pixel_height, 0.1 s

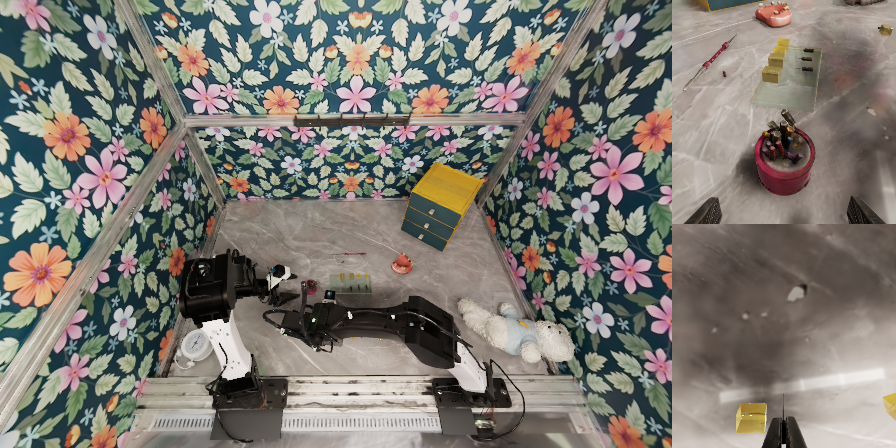R -30 870 272, 7 95 30, 99 -3 -14, 2. L -148 862 420, 92 35 19, 20 0 -98, 69. Camera 906, -1 78 63, 100 1 0

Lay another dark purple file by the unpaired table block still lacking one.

R329332038504502502498 L295286045500500500501
